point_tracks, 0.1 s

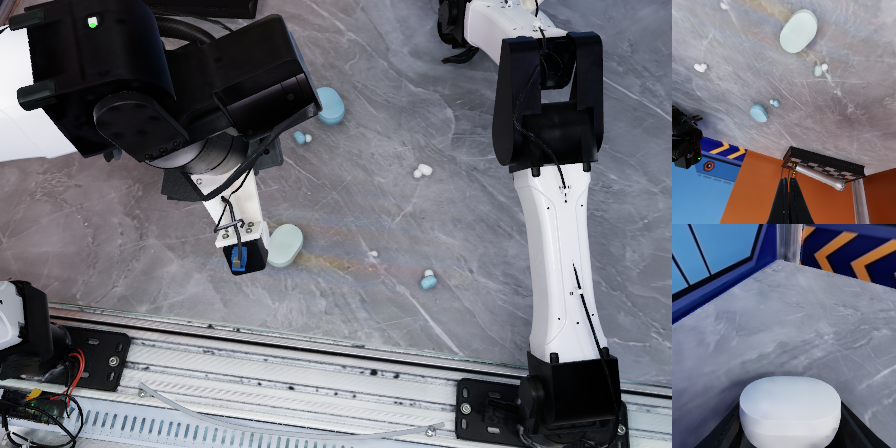R 326 -314 905, 83 -14 55, 41 81 -41, 59. L -93 -74 559, 10 -4 99, -97 23 11, 0. Camera 701, 0 -42 -91
0: (486.2, 26.5, 0.840)
1: (523.1, 14.8, 0.922)
2: (550.0, 47.3, 0.889)
10: (202.7, 136.8, 0.440)
11: (233.9, 152.9, 0.560)
12: (252.8, 148.1, 0.558)

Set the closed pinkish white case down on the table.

0: (486.2, 26.5, 0.840)
1: (519.1, 10.1, 0.926)
2: (553.4, 51.5, 0.886)
10: (202.5, 136.9, 0.440)
11: (233.7, 153.0, 0.560)
12: (252.6, 148.2, 0.558)
